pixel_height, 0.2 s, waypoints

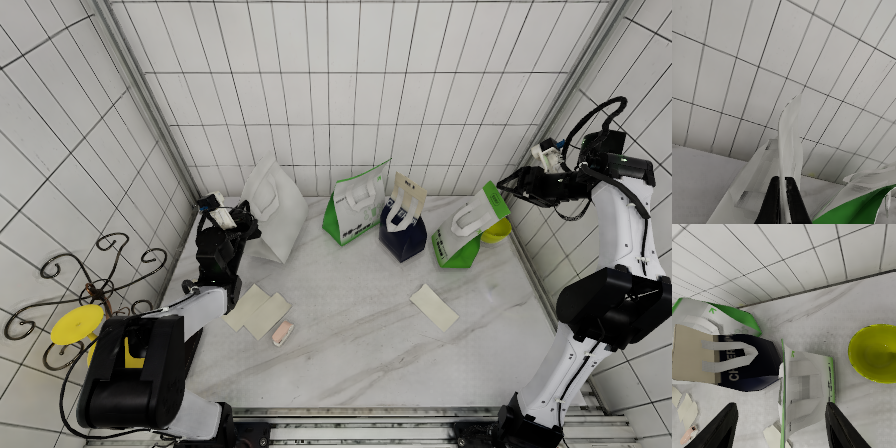R 441 513 546, -42 67 61, 87 49 6, 62. L -231 544 518, 6 -5 100, 91 -40 -8, 2. Camera 803, 0 77 64, 100 0 0

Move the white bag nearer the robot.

R511189290500500500499 L246208258500499500498
